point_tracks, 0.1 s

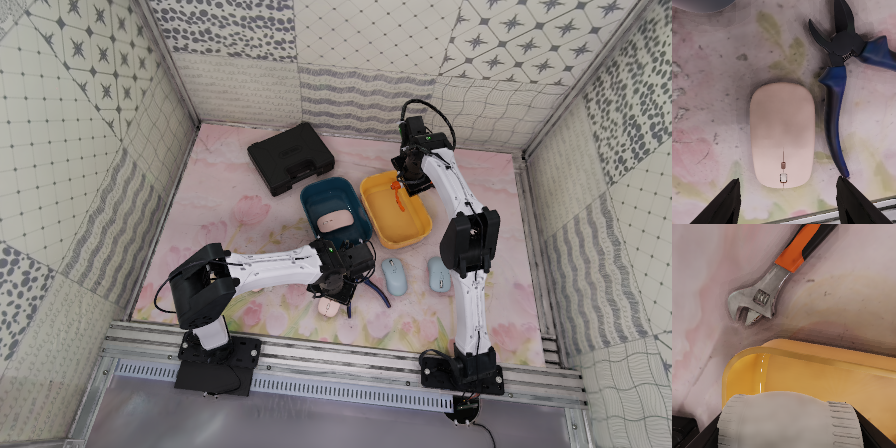R 209 -129 1060, 1 20 98, 41 89 -18, 73. L -7 176 936, 4 39 92, 93 33 -19, 64. Camera 983, 2 -47 -88
0: (414.9, 166.1, 0.943)
1: (399.8, 166.8, 1.069)
2: (413.7, 194.2, 1.052)
10: (330.8, 279.9, 0.826)
11: (348.4, 297.3, 0.928)
12: (318.7, 285.7, 0.944)

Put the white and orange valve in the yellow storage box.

0: (414.0, 165.5, 0.942)
1: (402.0, 172.2, 1.064)
2: (409.7, 187.5, 1.055)
10: (329.8, 280.3, 0.825)
11: (345.9, 296.1, 0.930)
12: (316.4, 284.8, 0.942)
